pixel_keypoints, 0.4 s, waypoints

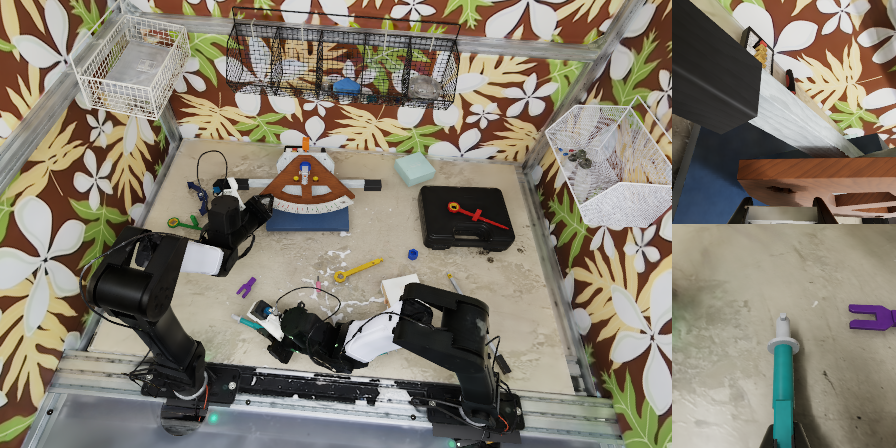R -168 243 858, -80 1 60, 41 -72 56, 9. L -180 -58 966, 36 -54 76, 66 -43 -62, 35. Camera 876, 3 -57 -82

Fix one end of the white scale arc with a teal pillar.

R482633529440610523446604521 L405504500433464511429469489
